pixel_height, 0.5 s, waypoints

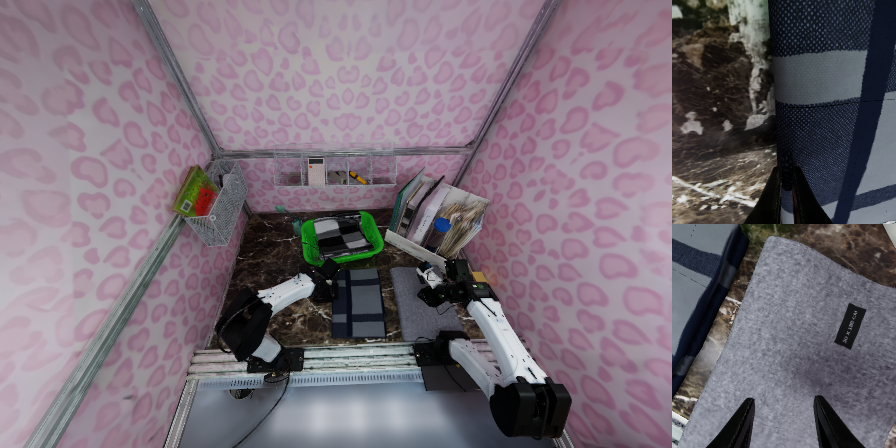R 321 791 306, -28 90 34, 88 10 46, 44. L -39 859 315, 25 96 9, 97 -25 -1, 9. Camera 898, -2 77 64, 100 2 0

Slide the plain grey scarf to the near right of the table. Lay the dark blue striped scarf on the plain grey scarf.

R390294086494554510501 L332298039500500500491
